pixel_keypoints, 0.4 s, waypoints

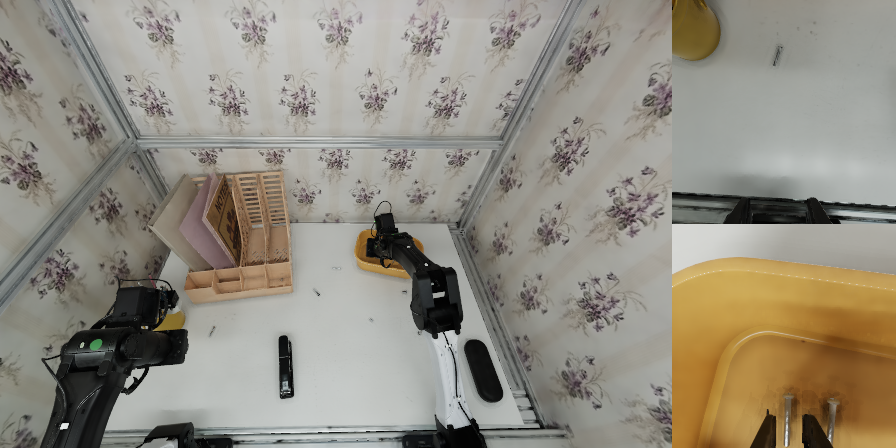R 144 102 1075, -12 20 97, 99 12 10, 13. L -357 279 650, -5 40 92, 100 -5 8, 28. Camera 883, 2 -68 -73

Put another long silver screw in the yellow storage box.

R548527433529534435542535441 L314685500351684500333686500
